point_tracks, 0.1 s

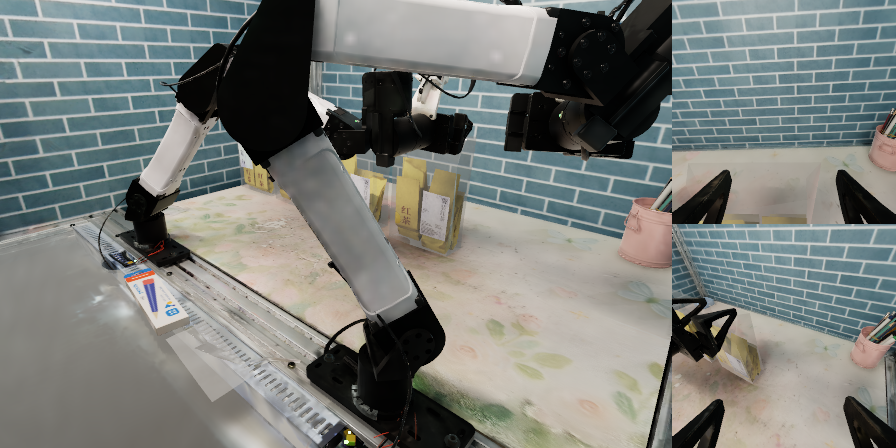R 284 -121 522, 22 -11 97, 97 10 -21, 90. L 204 -184 730, 69 -30 66, 73 31 -61, 81. Camera 377, 0 -92 -39
0: (588.5, 118.9, 0.406)
1: (507.8, 130.0, 0.534)
2: (599.0, 134.7, 0.511)
10: (410.3, 133.6, 0.650)
11: (472.7, 128.0, 0.699)
12: (423.4, 119.8, 0.761)

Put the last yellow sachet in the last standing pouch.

0: (588.4, 119.0, 0.406)
1: (507.7, 130.0, 0.534)
2: (598.8, 134.8, 0.511)
10: (382.8, 114.1, 0.644)
11: (450.5, 110.3, 0.687)
12: (403.4, 103.6, 0.753)
